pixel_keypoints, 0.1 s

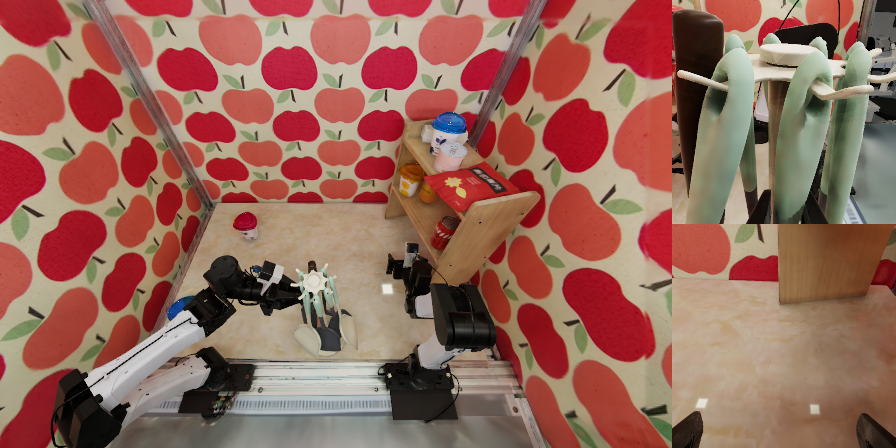R 252 123 945, -4 -52 85, 100 -1 4, 91. L -78 172 608, 99 10 -5, -11 75 -65, 19. Camera 903, 0 -64 -77

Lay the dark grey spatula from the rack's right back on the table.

L420592505465615499469596489
